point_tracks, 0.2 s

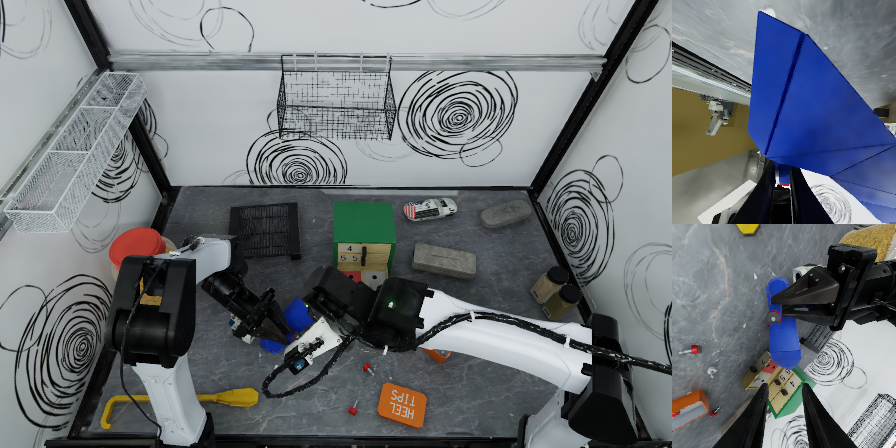R -22 169 713, -37 16 91, -62 -78 -11, 36. L -102 228 774, 76 64 10, 40 -59 70, 16. Camera 861, 1 -64 -76
0: (350.3, 318.5, 0.603)
1: (333.3, 325.6, 0.716)
2: (314.8, 303.2, 0.710)
10: (239.1, 299.7, 0.763)
11: (290.1, 329.5, 0.787)
12: (281.3, 343.6, 0.762)

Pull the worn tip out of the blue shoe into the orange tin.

0: (338.4, 335.0, 0.605)
1: (322.3, 333.2, 0.721)
2: (299.2, 318.7, 0.706)
10: (240.3, 303.0, 0.765)
11: (294.5, 325.1, 0.791)
12: (291.6, 333.3, 0.777)
